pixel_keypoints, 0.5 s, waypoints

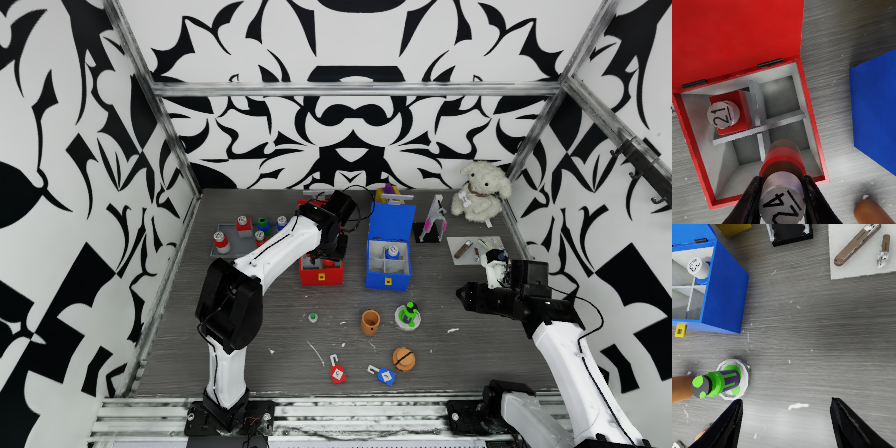R 344 179 826, -24 6 97, 96 14 23, 62. L -20 81 907, 4 34 94, 98 17 -10, 27. Camera 892, 1 -63 -78

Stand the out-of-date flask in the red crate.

R670617500619602499649607501 L491536537501553534488549533
